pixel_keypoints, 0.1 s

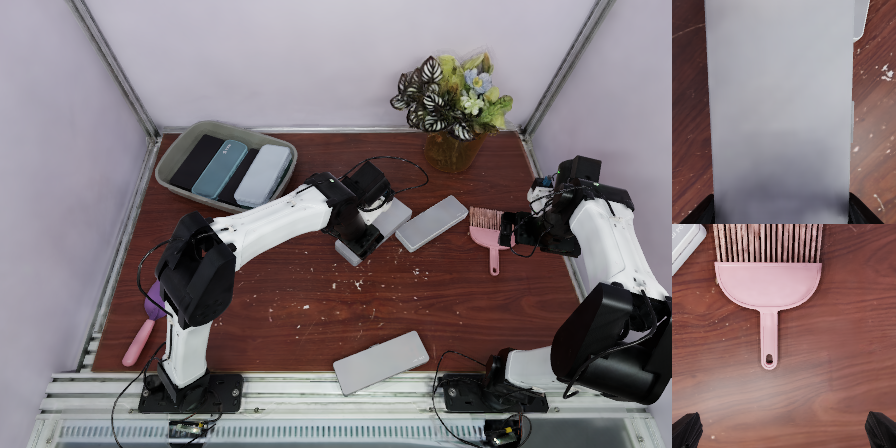R 406 40 802, 5 30 95, 98 16 -10, 94. L 52 35 841, 24 32 92, 69 60 -40, 69. Camera 846, 0 -53 -85

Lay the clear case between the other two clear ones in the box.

R716503500659520501718534500 L492477489518519494496492486
